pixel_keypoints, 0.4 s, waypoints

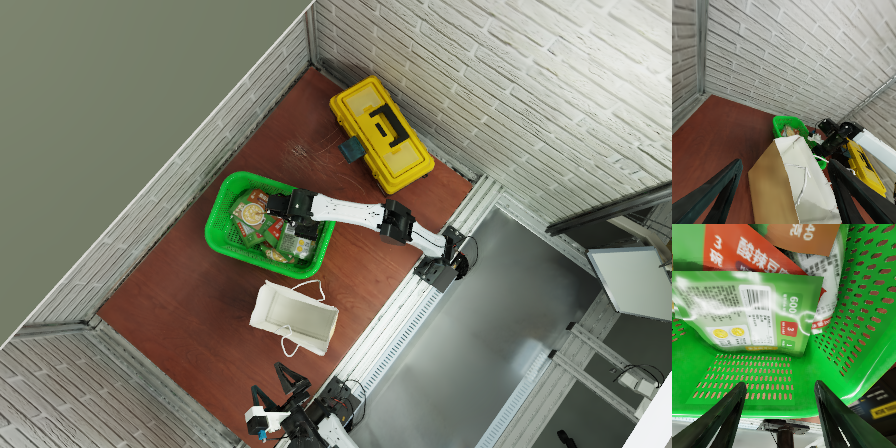R -71 -5 1357, 8 17 98, 24 -96 15, 68. L -156 354 1004, -60 -72 34, 63 -69 -36, 88. Camera 1443, 0 -17 -98

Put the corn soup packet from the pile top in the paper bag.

R471486526477518522482482522 L462800500
